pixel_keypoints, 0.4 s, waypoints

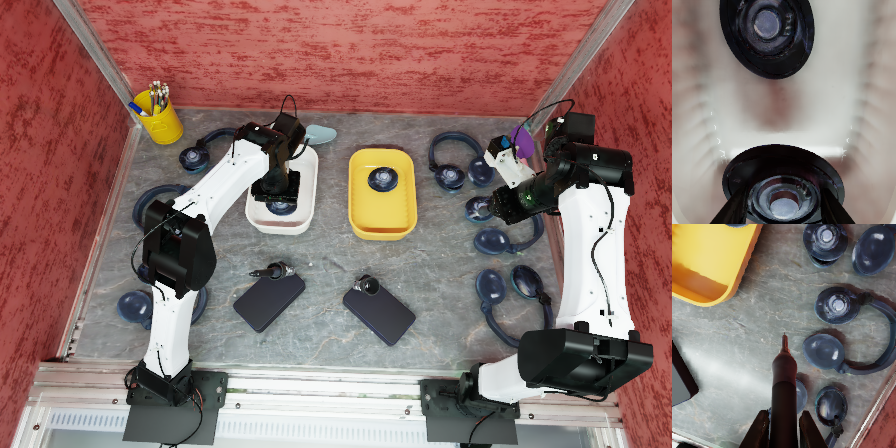R 313 -32 743, -13 16 98, 91 -36 17, 16. L -132 -58 933, -2 36 93, 100 8 -1, 44. Camera 901, 1 -43 -90

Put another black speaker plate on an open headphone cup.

R687546347629543368638534368 L392397402417436417398434418
